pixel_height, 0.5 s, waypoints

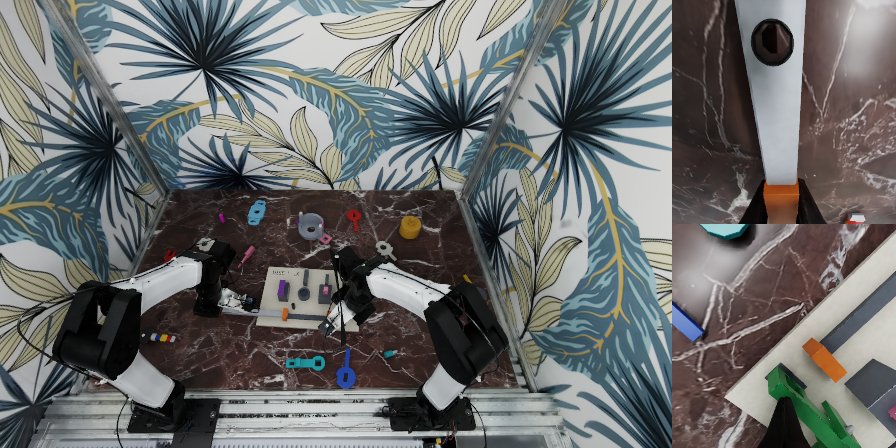R 37 843 342, -23 97 -2, -69 -15 71, 0. L -335 862 368, -18 98 1, -6 -1 -100, 18. Camera 890, 1 79 62, 100 -1 0

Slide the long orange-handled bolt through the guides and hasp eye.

R347317039500500497500 L220307032502499500485
